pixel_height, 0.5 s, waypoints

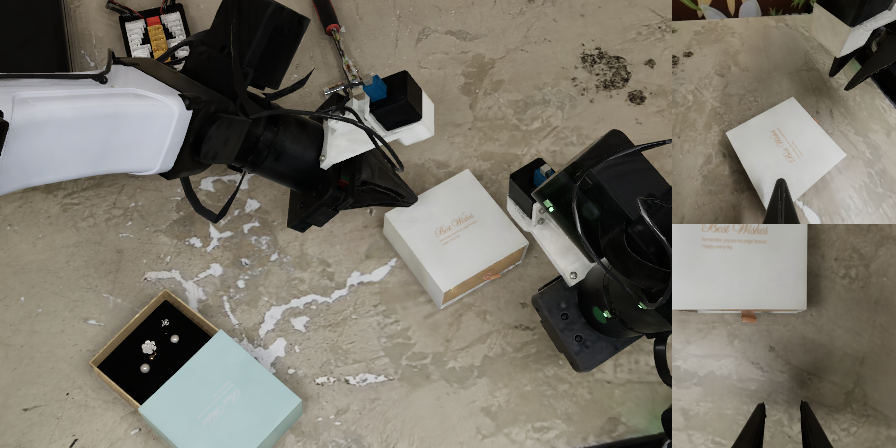R 190 673 304, -11 94 31, 85 -7 53, 27. L 54 651 400, 84 54 -7, -5 -5 -100, 0. Camera 725, 0 87 50, 100 0 0

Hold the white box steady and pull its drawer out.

R547289059509500511501 L409193068504498496500
